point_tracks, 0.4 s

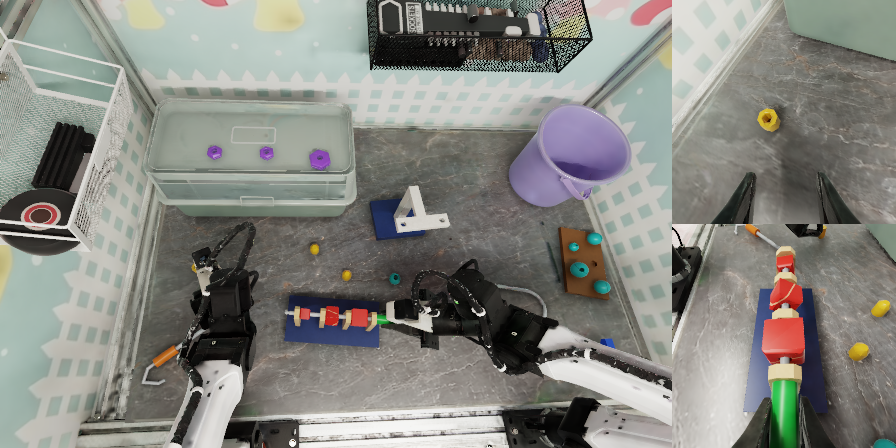R 103 189 652, -85 16 50, 6 -91 40, 19. L -253 125 689, -51 -29 81, 84 -38 39, 40. Camera 750, 7 -40 -91
0: (450.8, 319.0, 0.592)
1: (388.4, 330.1, 0.644)
2: (388.4, 309.9, 0.660)
10: (228.3, 313.1, 0.591)
11: (228.3, 277.6, 0.700)
12: (200.2, 290.6, 0.677)

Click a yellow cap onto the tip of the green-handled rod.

0: (450.8, 319.0, 0.592)
1: (388.5, 325.2, 0.648)
2: (388.5, 314.8, 0.656)
10: (228.2, 307.6, 0.608)
11: (218.6, 269.9, 0.705)
12: (194.3, 289.1, 0.685)
